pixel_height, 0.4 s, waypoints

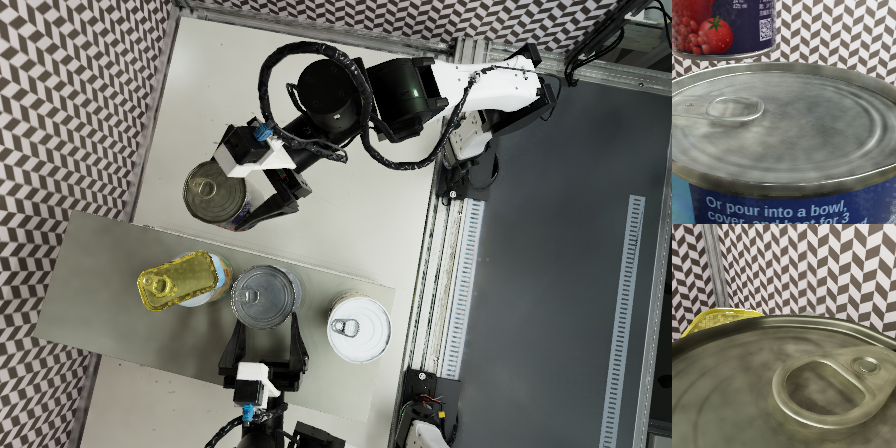R -138 527 86, -82 15 -55, -56 3 83, 73. L -102 623 -76, 4 0 100, 100 -3 -4, 70. Camera 1038, -1 100 10, 100 1 0

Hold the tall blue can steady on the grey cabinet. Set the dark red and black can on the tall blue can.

R232202550499494505459 L268320415500500500461
